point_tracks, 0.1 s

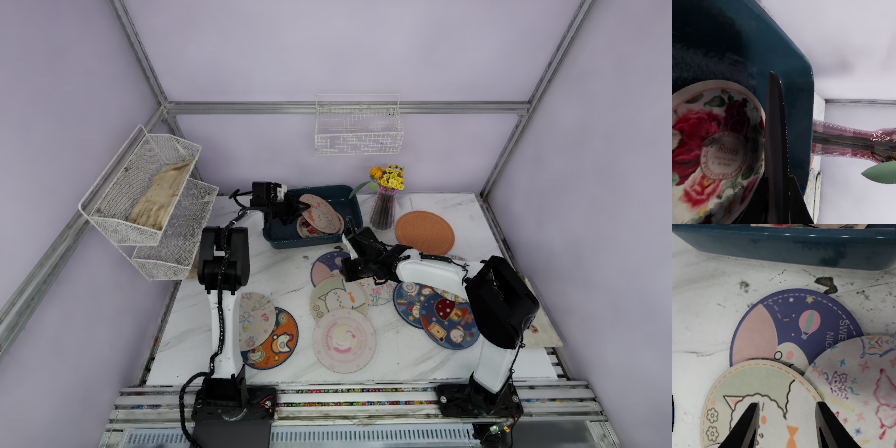R 36 138 909, -40 21 89, 88 -16 44, 39. L -104 -58 1046, 75 -11 66, 45 -64 -62, 10. Camera 877, 0 -64 -77
0: (367.5, 265.7, 0.802)
1: (339.3, 271.5, 0.896)
2: (356.1, 267.0, 0.922)
10: (276.3, 210.4, 0.967)
11: (308.0, 204.7, 1.037)
12: (304.7, 210.4, 1.055)

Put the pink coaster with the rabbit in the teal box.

0: (367.4, 265.6, 0.802)
1: (339.4, 271.4, 0.896)
2: (356.0, 267.0, 0.922)
10: (277.4, 215.6, 0.984)
11: (308.1, 209.7, 1.056)
12: (303.8, 216.6, 1.078)
